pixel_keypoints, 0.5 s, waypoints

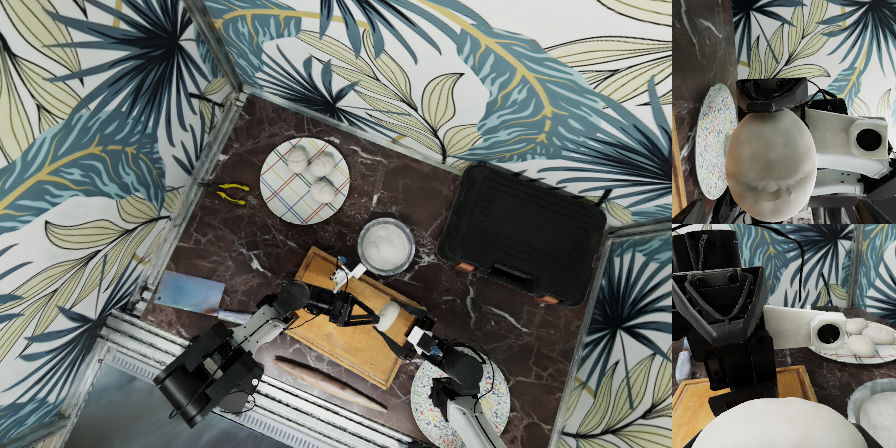R 115 208 742, -82 -56 11, 57 -81 15, 68. L 78 205 733, 96 29 -5, 0 -15 -99, 82. Camera 909, 0 -15 -99

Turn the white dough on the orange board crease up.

R597686494542660493561617489 L494616503549642501542632509
